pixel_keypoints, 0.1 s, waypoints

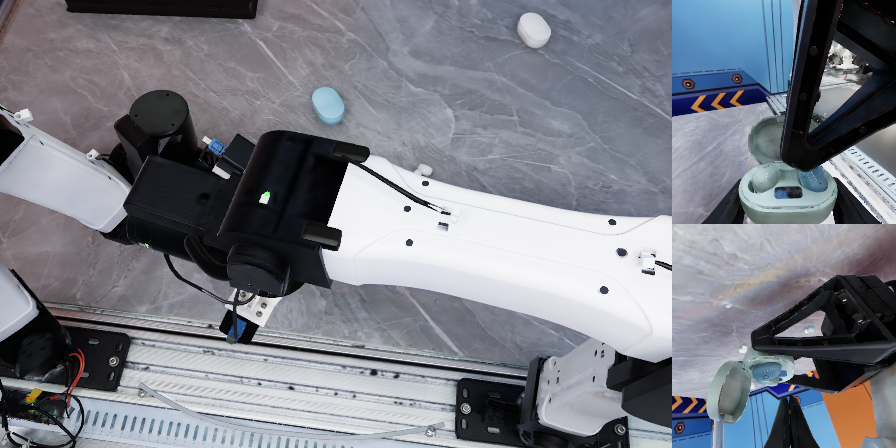R -34 -10 560, 5 -16 99, -88 -48 -3, 0. L -30 3 611, 90 41 -17, -45 82 -35, 58. Camera 701, 0 -42 -91

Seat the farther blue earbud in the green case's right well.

R447520510472498509454484509 L380440500459543503486469497
